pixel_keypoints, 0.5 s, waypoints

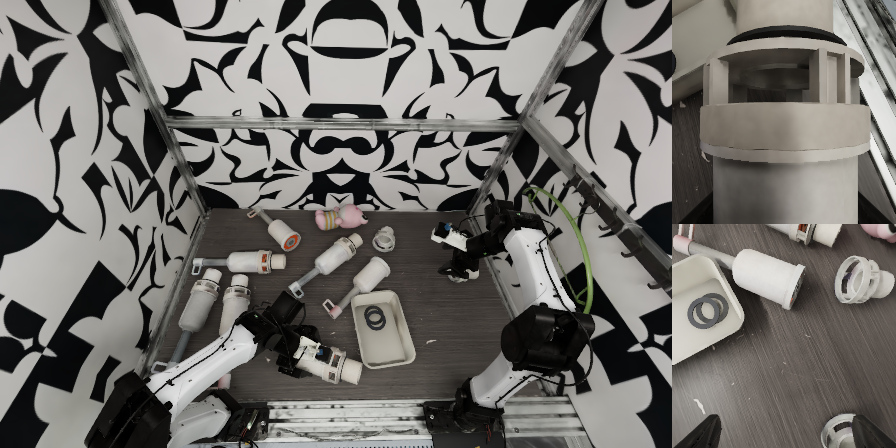R 314 100 821, -51 37 78, 36 -73 58, 80. L -61 358 760, 55 61 57, -32 79 -53, 71. Camera 900, 4 -65 -76

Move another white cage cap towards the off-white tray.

R654527548624578535622534545 L448686533468732537478689530
